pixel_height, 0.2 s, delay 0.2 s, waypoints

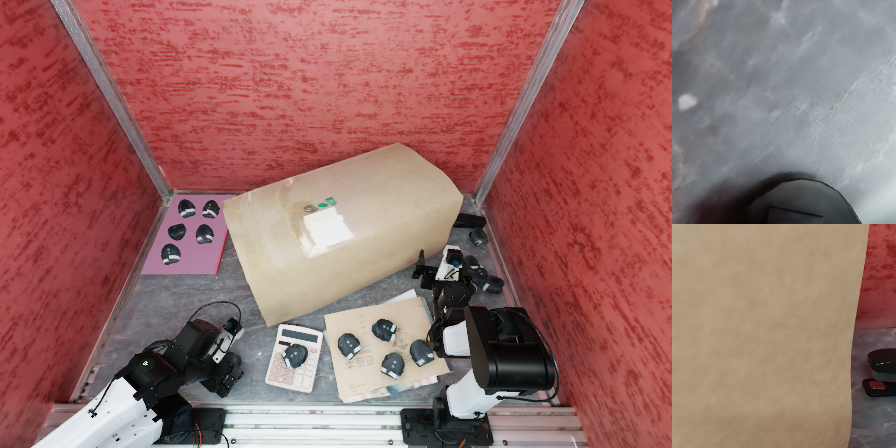R 289 736 497, 13 5 99, 99 2 -13, 91. L -263 844 252, 24 90 36, 83 1 -56, 90. Camera 878, 1 77 64, 100 -1 0

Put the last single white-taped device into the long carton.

R440257142 L227365023499502500501
